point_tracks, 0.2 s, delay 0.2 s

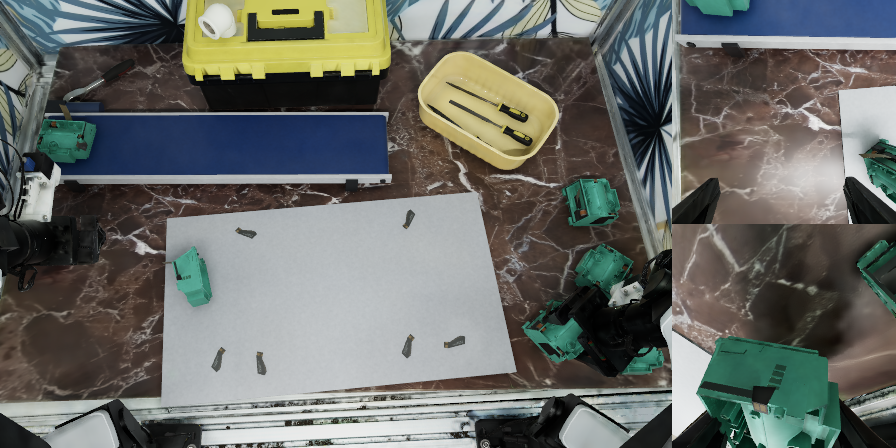R 352 170 813, -28 29 91, 62 78 -6, 69. L -394 19 781, 1 -3 100, 100 -2 -1, 92. Camera 871, 0 -39 -92
0: (627.7, 326.4, 0.704)
1: (547.5, 312.2, 0.816)
2: (585.1, 358.7, 0.811)
10: (18.7, 242.8, 0.661)
11: (105.9, 236.5, 0.781)
12: (29.8, 237.7, 0.782)

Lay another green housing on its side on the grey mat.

0: (593.3, 326.0, 0.695)
1: (526.3, 304.6, 0.812)
2: (558.5, 344.1, 0.810)
10: (18.6, 242.9, 0.661)
11: (105.8, 236.6, 0.781)
12: (29.5, 237.9, 0.782)
